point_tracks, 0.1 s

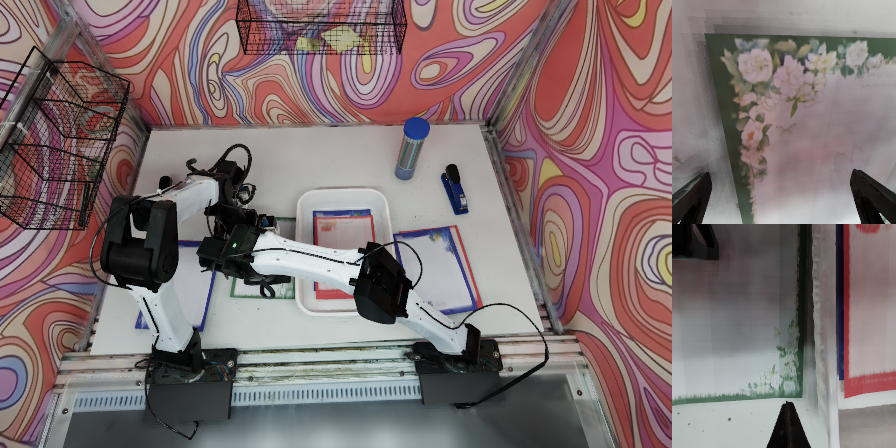R -136 111 851, 14 19 97, 99 -6 -13, 0. L -238 38 979, 18 51 84, 98 -7 -17, 90. Camera 900, 1 -49 -87
0: (261.4, 267.2, 0.735)
1: (274.4, 271.3, 0.853)
2: (282.6, 270.9, 0.850)
10: (229.3, 214.6, 0.878)
11: (267.7, 236.5, 0.970)
12: (229.4, 239.3, 0.988)

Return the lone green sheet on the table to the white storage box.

10: (236.7, 207.2, 0.853)
11: (275.6, 229.8, 0.946)
12: (235.9, 232.7, 0.965)
